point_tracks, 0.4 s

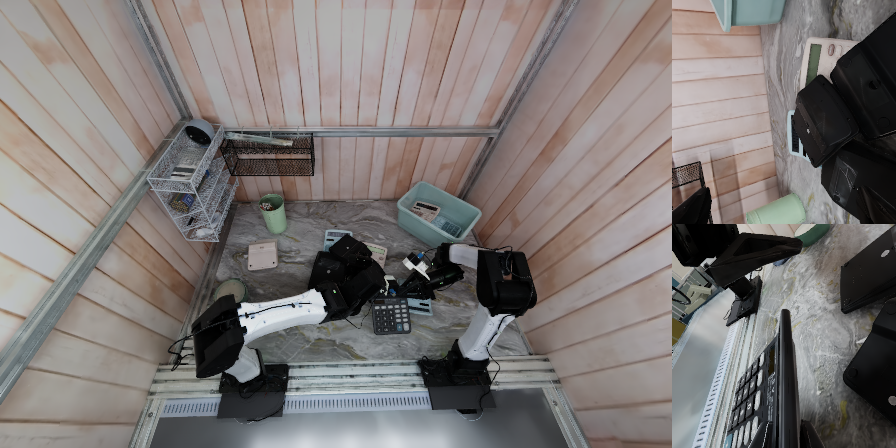R 215 224 816, -92 38 8, -2 -26 97, 15. L 79 136 784, 23 -34 91, -9 93 37, 86. Camera 893, 0 -63 -78
0: (436.4, 279.2, 0.806)
1: (403.0, 295.1, 0.799)
2: (400.1, 289.5, 0.833)
10: (354.8, 288.9, 0.675)
11: (359.1, 281.2, 0.804)
12: (363.3, 252.1, 0.765)

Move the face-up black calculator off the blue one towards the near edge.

0: (426.4, 287.4, 0.847)
1: (394.0, 301.2, 0.844)
2: (392.3, 297.8, 0.863)
10: (354.9, 288.9, 0.675)
11: (359.0, 281.2, 0.804)
12: (363.2, 252.0, 0.765)
